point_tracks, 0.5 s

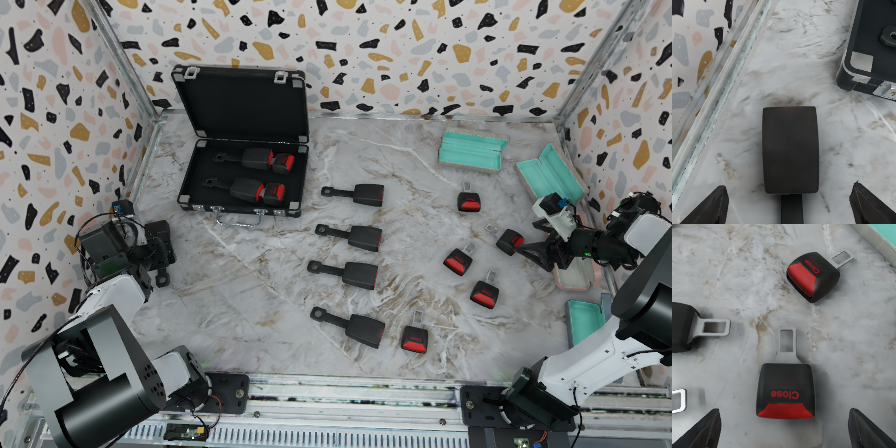R 423 29 861, -56 -8 82, 66 -64 39, 76. L -404 41 854, -20 -29 93, 96 -23 14, 74. Camera 823, 0 -51 -86
0: (590.4, 243.8, 0.762)
1: (519.8, 252.1, 0.843)
2: (540.3, 223.2, 0.880)
10: (133.8, 264.5, 0.742)
11: (171.1, 237.8, 0.860)
12: (126.6, 248.2, 0.847)

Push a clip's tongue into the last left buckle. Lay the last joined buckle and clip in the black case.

0: (577.4, 246.3, 0.788)
1: (509.7, 252.6, 0.868)
2: (531.0, 224.6, 0.905)
10: (139.8, 262.7, 0.769)
11: (175.4, 235.8, 0.887)
12: (131.3, 246.1, 0.874)
